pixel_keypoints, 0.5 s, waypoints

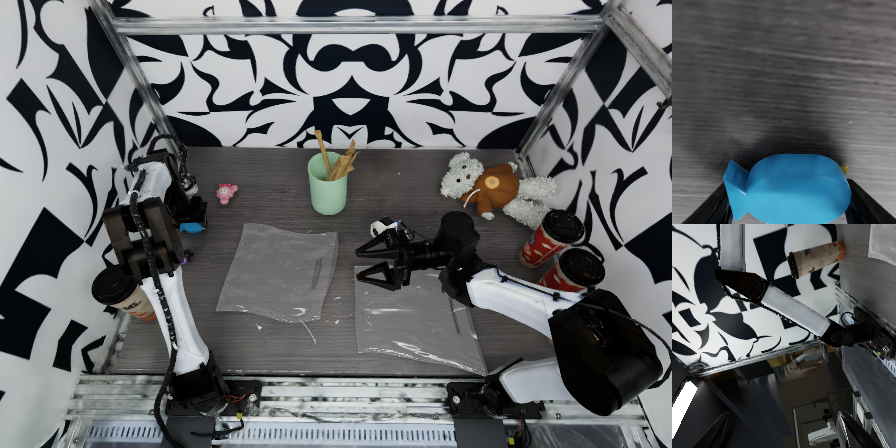R 52 79 682, -99 14 -8, 6 75 66, 65. L -409 2 991, 0 54 84, 100 -6 3, 65. Camera 854, 0 -54 -84

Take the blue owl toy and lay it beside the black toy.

R585546500526536497526582503 L341466499370503497344504498
